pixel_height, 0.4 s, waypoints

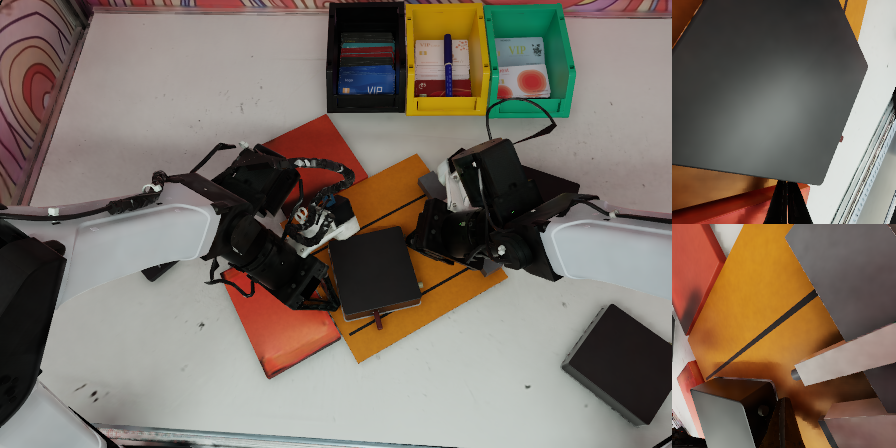R 72 675 287, -56 78 28, 80 60 -10, 0. L -42 666 197, 59 77 -25, 56 -61 -56, 0. Camera 696, -5 91 42, 100 5 0

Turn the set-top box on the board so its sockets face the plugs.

R398231025500499502500 L340309028502498500500
